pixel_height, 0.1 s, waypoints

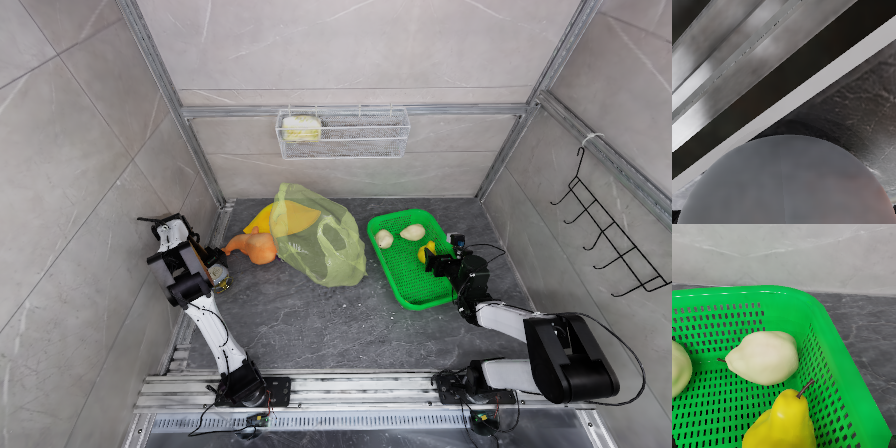R 341 743 503, -10 28 96, 99 -1 11, 93. L -432 848 470, 25 96 -13, 64 -6 77, 93. Camera 883, 0 77 64, 100 0 0

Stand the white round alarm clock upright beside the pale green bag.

L216277028499502499500
